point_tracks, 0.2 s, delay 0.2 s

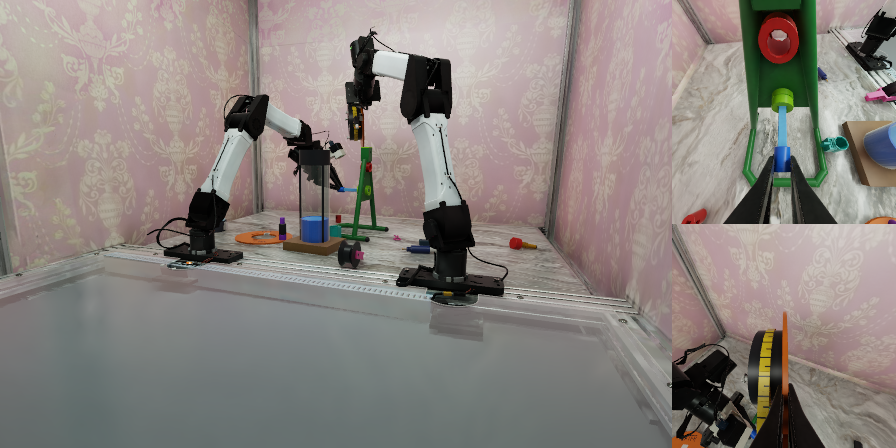R 81 -379 1239, 2 15 99, 100 -8 -1, 5. L 7 -122 1272, 74 62 -24, -45 19 -87, 16. Camera 273, 0 -98 -19
0: (363.5, 85.6, 1.120)
1: (357.7, 104.8, 1.239)
2: (365.5, 104.2, 1.239)
10: (311.3, 164.7, 1.302)
11: (335.6, 187.1, 1.257)
12: (340.5, 185.8, 1.288)

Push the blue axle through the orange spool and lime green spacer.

0: (363.5, 85.7, 1.120)
1: (358.4, 104.8, 1.239)
2: (364.7, 104.3, 1.239)
10: (304.7, 164.5, 1.312)
11: (329.7, 186.4, 1.274)
12: (332.5, 185.8, 1.292)
